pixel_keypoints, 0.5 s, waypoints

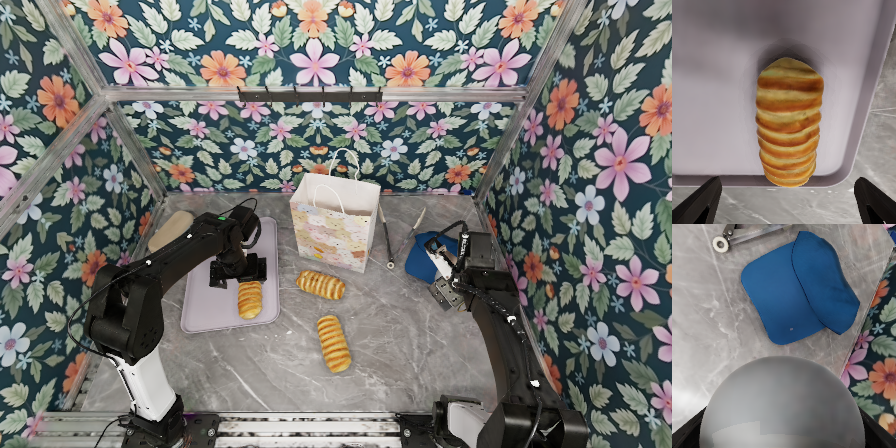R 289 140 816, 14 14 98, 80 -60 -3, 90. L -249 157 901, 0 60 80, 99 -11 9, 94. Camera 893, 0 -63 -78

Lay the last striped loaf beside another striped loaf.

R630588500607598499629572501 L405572566436599559393608559
